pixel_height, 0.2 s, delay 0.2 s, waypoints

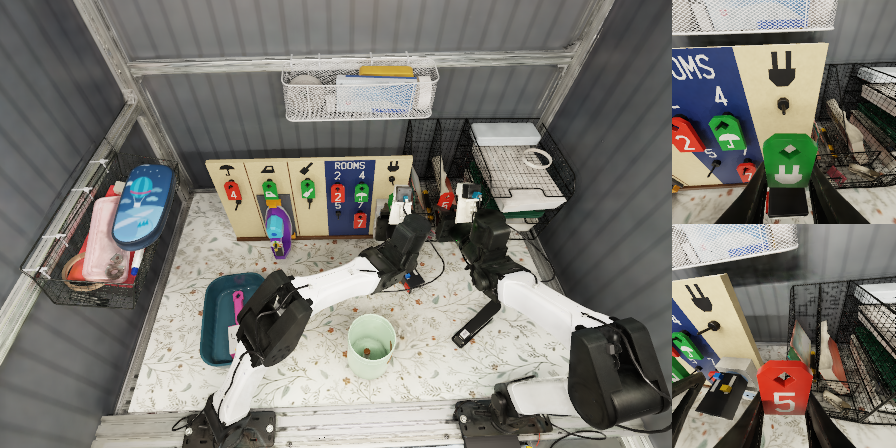R 260 659 556, -21 23 95, 97 14 19, 35. L 136 657 559, 2 18 98, 100 4 -2, 35. Camera 900, -1 79 61, 100 2 0

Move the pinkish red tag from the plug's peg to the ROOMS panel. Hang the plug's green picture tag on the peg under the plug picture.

R444212239499499501465 L393200245500496499465
